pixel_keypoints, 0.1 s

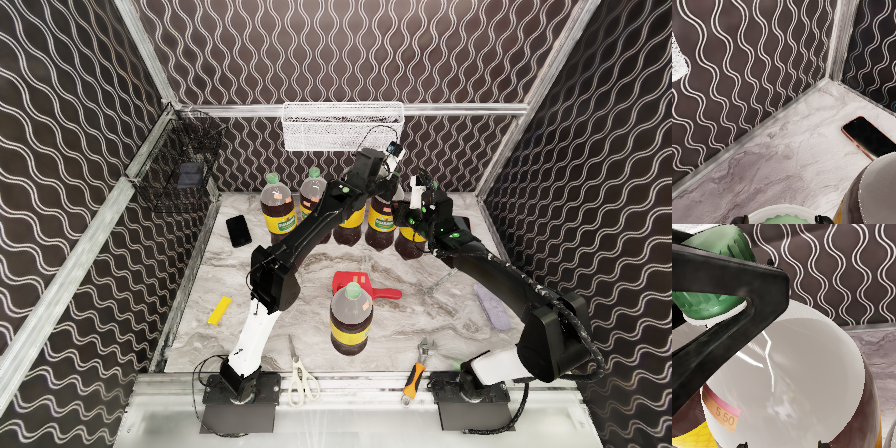R 183 -58 831, -33 -44 83, 92 5 40, 30. L 170 -135 823, 63 -29 72, 73 54 -42, 31. Camera 884, 0 -62 -78

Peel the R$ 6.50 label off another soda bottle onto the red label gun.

R584497502555470504567472500 L535443498563436500551426496
